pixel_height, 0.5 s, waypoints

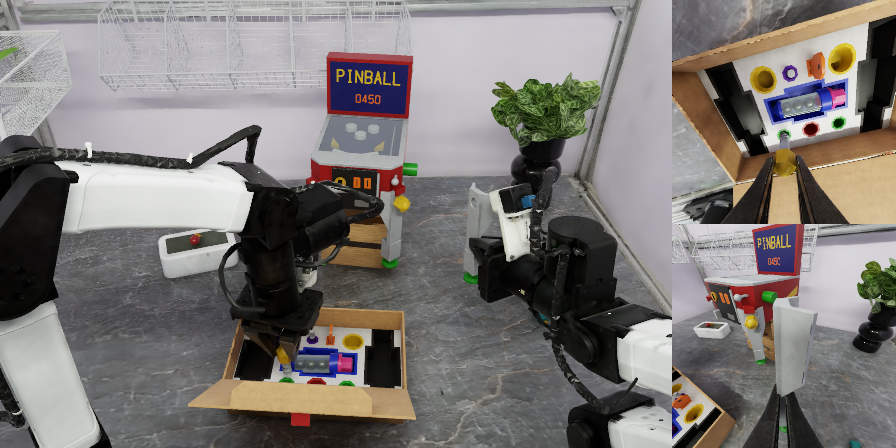R 199 499 642, -41 19 89, 91 1 41, 8. L -72 581 524, 5 100 3, 95 -3 -32, 21. Camera 678, 0 58 81, 100 0 0

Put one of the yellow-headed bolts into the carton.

R478245179500500500492 L282350096499500501489
